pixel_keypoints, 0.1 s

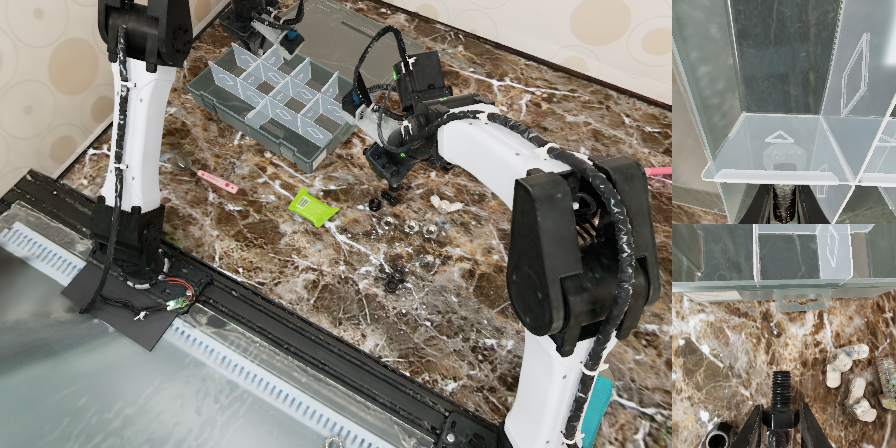R 75 -111 774, -30 6 95, 64 -72 25, 24. L -160 -350 906, -4 40 92, -58 74 -34, 15. Camera 696, 0 -45 -89

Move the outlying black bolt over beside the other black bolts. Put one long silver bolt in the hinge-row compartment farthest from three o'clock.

R572395546536423542547406537 L413168513417247515427234512
